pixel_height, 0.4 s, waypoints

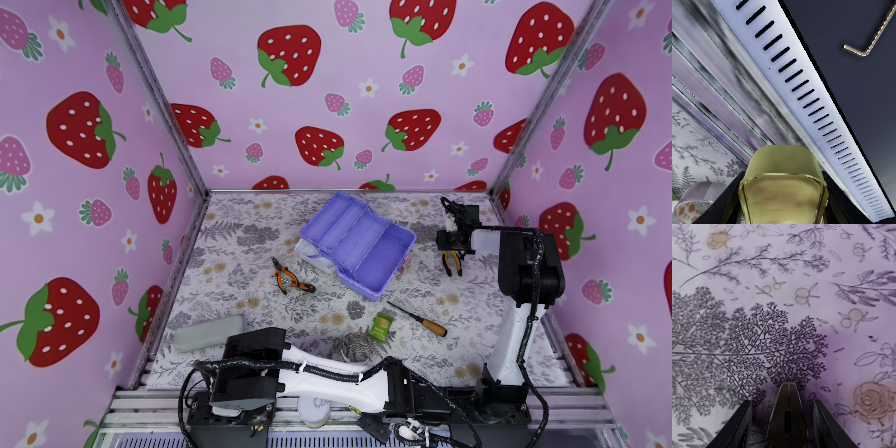R 375 864 628, -3 82 58, 100 0 5, 45. L 95 809 103, 0 100 0, -56 0 -83, 55. Camera 877, 0 78 63, 100 0 0

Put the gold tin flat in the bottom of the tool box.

R449239059488495498501 L397353135468496471484
